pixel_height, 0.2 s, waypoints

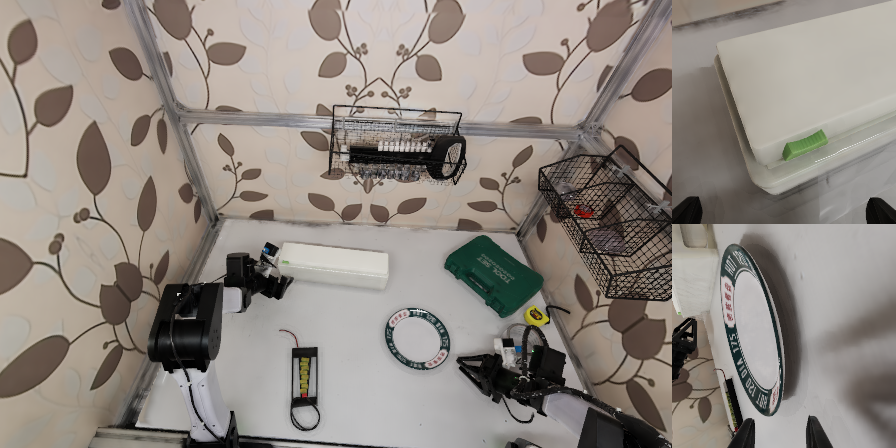R 329 828 313, -65 51 56, 38 86 -34, 27. L -173 817 583, 44 56 70, 86 -2 -52, 91. Camera 872, 1 72 70, 100 -1 0

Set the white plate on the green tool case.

R464365044499499501501 L277273060502499499501
